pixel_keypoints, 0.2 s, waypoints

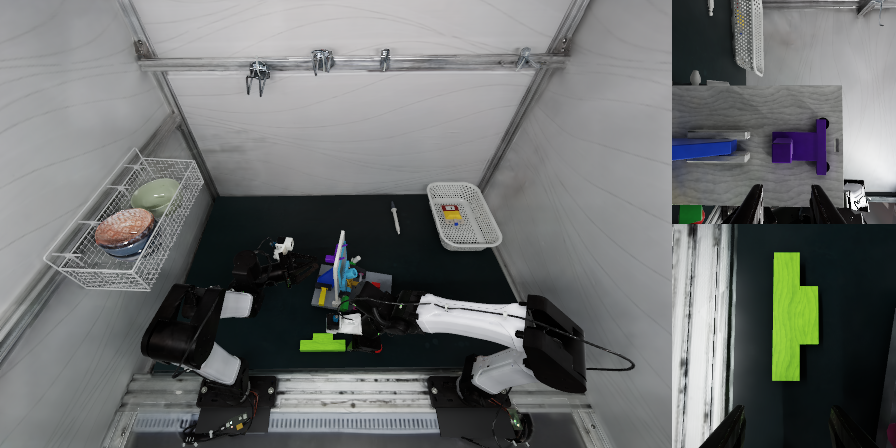R 42 311 756, -49 57 66, 0 -76 65, 52. L -66 113 788, 96 -23 19, -1 -64 -77, 32. Camera 862, -1 -65 -76

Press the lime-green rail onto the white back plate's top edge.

R539647504516692502514647509 L436575500477551500478566500
